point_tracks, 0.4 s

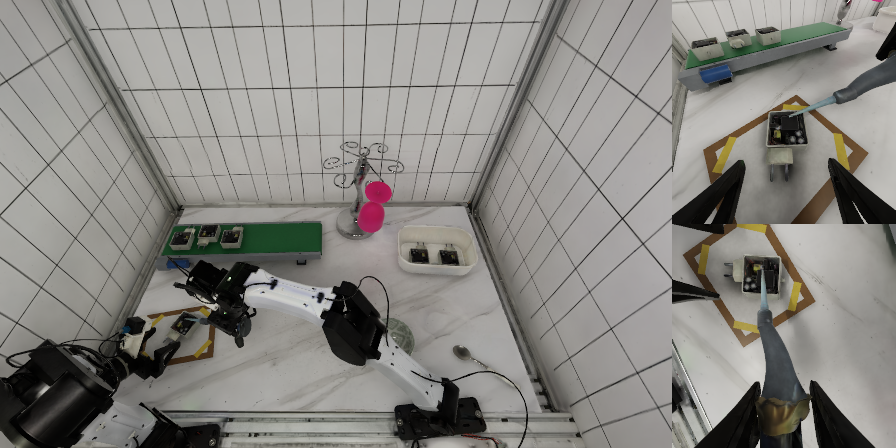R -277 243 812, -34 52 79, 38 -69 62, 50. L -456 305 825, 41 -26 88, 89 32 -32, 86. Camera 860, -2 -67 -74
0: (232.9, 303.0, 0.717)
1: (221.0, 329.8, 0.790)
2: (237.0, 306.1, 0.833)
10: (116.6, 369.8, 0.720)
11: (177.8, 348.5, 0.808)
12: (149.0, 330.9, 0.842)

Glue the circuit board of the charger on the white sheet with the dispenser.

0: (235.0, 306.6, 0.728)
1: (226.0, 329.5, 0.807)
2: (237.2, 312.6, 0.838)
10: (116.6, 369.8, 0.720)
11: (177.9, 348.6, 0.808)
12: (148.8, 330.8, 0.842)
